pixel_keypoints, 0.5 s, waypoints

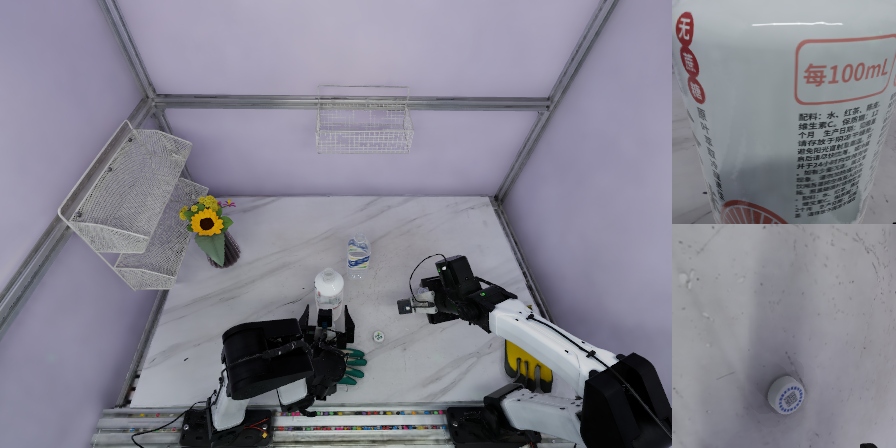R 242 196 861, -21 16 96, -16 -98 13, 59. L -24 224 835, 2 -71 70, 100 2 -1, 94. Camera 882, 1 -64 -77

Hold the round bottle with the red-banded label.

R615614500593630501587589499 L490682526515618522472614524
